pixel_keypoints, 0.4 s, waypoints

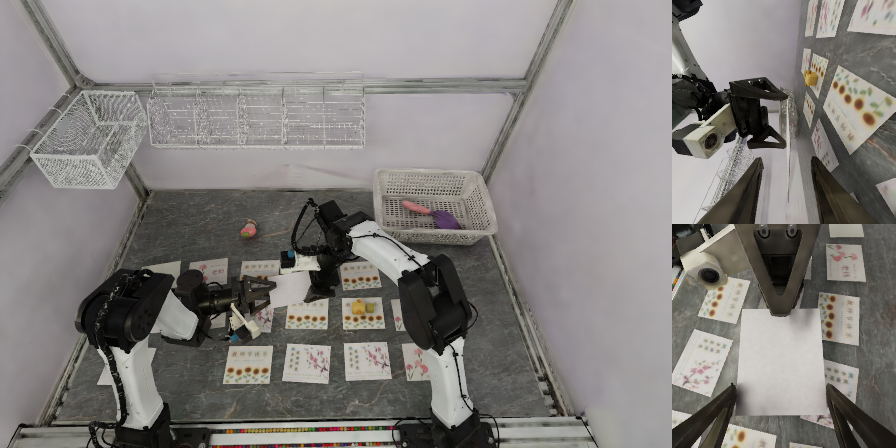R -76 149 885, -58 62 53, -23 -75 62, 88. L -161 169 876, 97 -15 18, -5 65 76, 50. Camera 883, 1 -63 -78

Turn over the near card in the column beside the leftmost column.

R497548500474615503466564497 L387614500436605483436596518
